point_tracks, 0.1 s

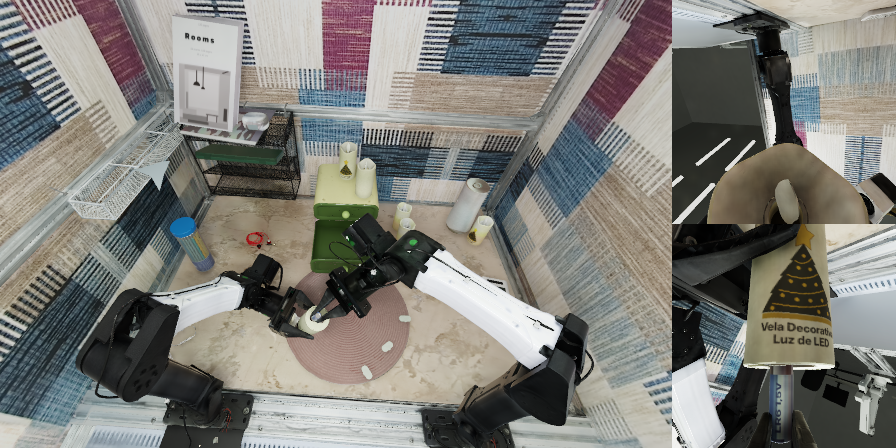R -32 181 571, -75 62 23, 59 78 -21, 13. L -52 235 664, 92 35 -19, 39 -76 51, 52. Camera 817, 1 -66 -75
0: (366.2, 279.4, 0.544)
1: (315.7, 306.8, 0.575)
2: (325.2, 320.8, 0.568)
10: (269.3, 303.6, 0.687)
11: (320.4, 309.9, 0.683)
12: (307.2, 338.7, 0.646)

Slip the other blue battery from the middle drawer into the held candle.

0: (362.6, 281.2, 0.559)
1: (315.3, 310.3, 0.589)
2: (320.8, 318.5, 0.585)
10: (269.6, 303.9, 0.685)
11: (317.2, 318.2, 0.670)
12: (311.5, 330.7, 0.655)
